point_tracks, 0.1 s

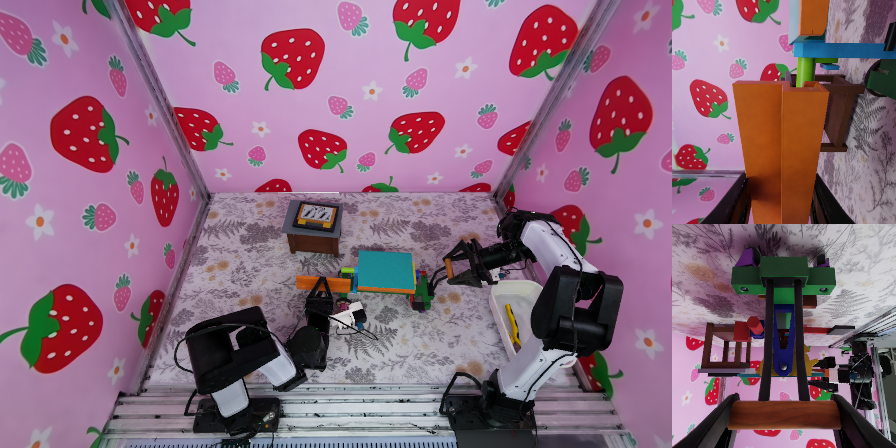R 306 122 826, -77 37 53, -6 77 -63, 68. L -34 162 812, 9 -78 62, 0 62 78, 41. Camera 885, -1 -64 -77
0: (497.3, 255.5, 0.763)
1: (447.8, 256.0, 0.854)
2: (453.4, 284.3, 0.799)
10: (317.3, 331.4, 0.737)
11: (323.6, 291.2, 0.835)
12: (322.7, 280.3, 0.788)

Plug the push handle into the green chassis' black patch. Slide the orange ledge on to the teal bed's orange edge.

0: (497.3, 255.5, 0.763)
1: (449.1, 262.2, 0.841)
2: (452.0, 277.4, 0.812)
10: (320.4, 332.1, 0.737)
11: (325.3, 288.3, 0.820)
12: (325.1, 284.7, 0.804)
